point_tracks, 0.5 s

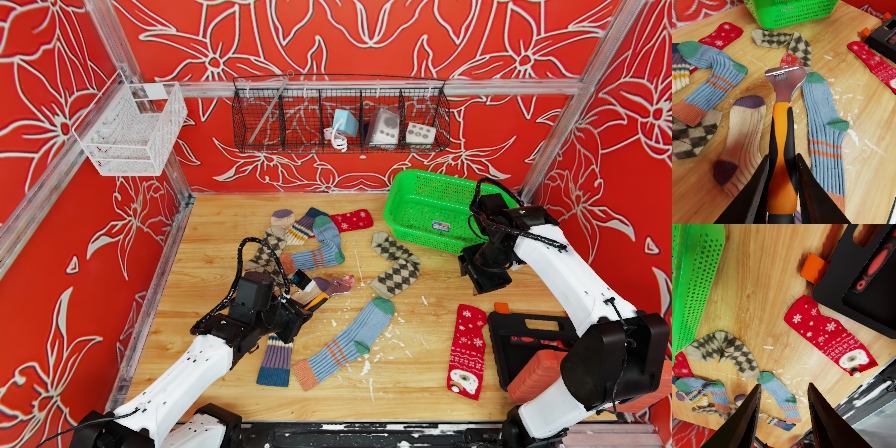R 312 135 822, -5 56 82, 31 79 -52, 46. L -76 206 834, 56 7 83, 70 51 -51, 28. Camera 875, -1 -65 -76
0: (493.2, 257.1, 0.723)
1: (464.2, 270.2, 0.839)
2: (478.8, 295.3, 0.805)
10: (266.7, 320.1, 0.735)
11: (310.4, 318.7, 0.822)
12: (297.0, 305.6, 0.847)

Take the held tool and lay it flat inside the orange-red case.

0: (463.4, 246.3, 0.726)
1: (434.5, 262.0, 0.839)
2: (451.6, 285.5, 0.808)
10: (295.2, 315.2, 0.738)
11: (332.7, 311.7, 0.829)
12: (327.4, 305.6, 0.840)
